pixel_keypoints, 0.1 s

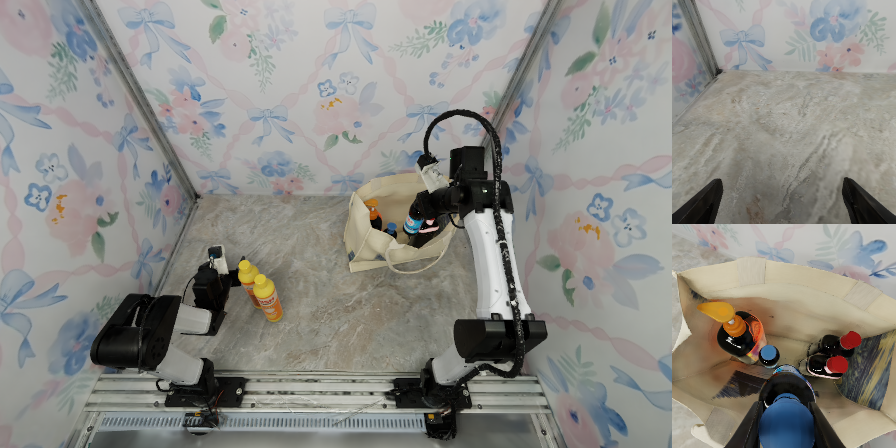R 232 -58 746, -20 -3 98, 92 -35 18, 31. L -355 122 924, -10 -56 82, 100 -6 8, 92. Camera 889, 1 -63 -78

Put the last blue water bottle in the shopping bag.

R610465527581472526588468519 L384595500
